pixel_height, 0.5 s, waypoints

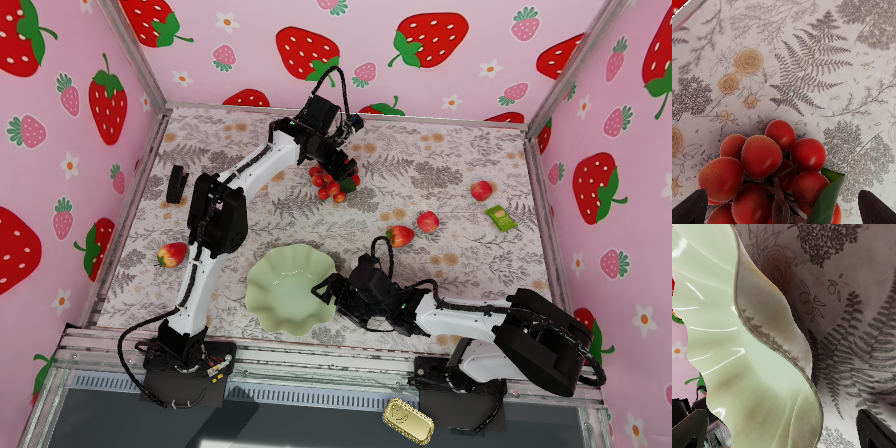R -9 899 275, -69 68 25, 63 74 -24, 94. L 20 849 639, 46 82 33, 58 0 -81, 94. Camera 959, 1 88 47, 100 -1 0

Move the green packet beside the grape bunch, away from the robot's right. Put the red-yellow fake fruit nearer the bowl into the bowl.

R359294089498494491501 L338158130500500500501
